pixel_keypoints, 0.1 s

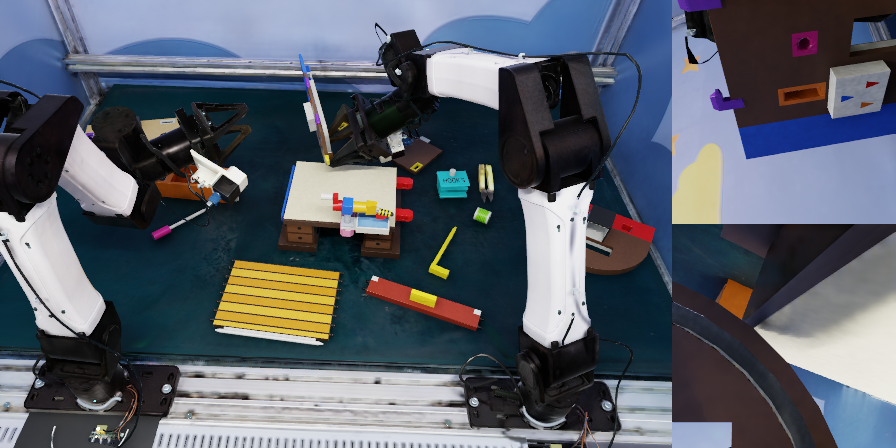R -5 -127 862, -79 42 44, 25 88 -39, 41. L -153 -164 800, 85 -46 26, -9 36 93, 56. Camera 686, 0 -68 -74

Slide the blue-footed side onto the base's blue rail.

R550318466485360446487375467 L335394500407366500403327500
